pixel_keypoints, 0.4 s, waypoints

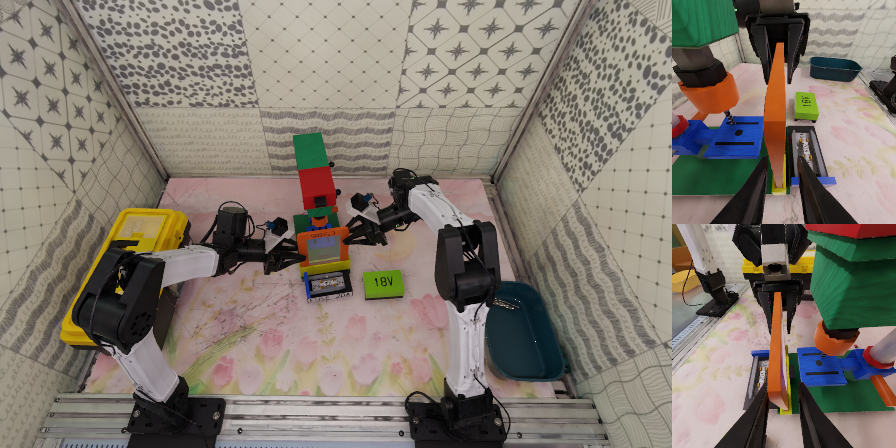R 29 30 879, -89 38 24, -15 -76 64, 30. L -93 74 888, 93 7 37, 18 78 -61, 31. Camera 883, 0 -60 -80

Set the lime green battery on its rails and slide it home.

R555490498513530492508502498 L418534497466550491464522497
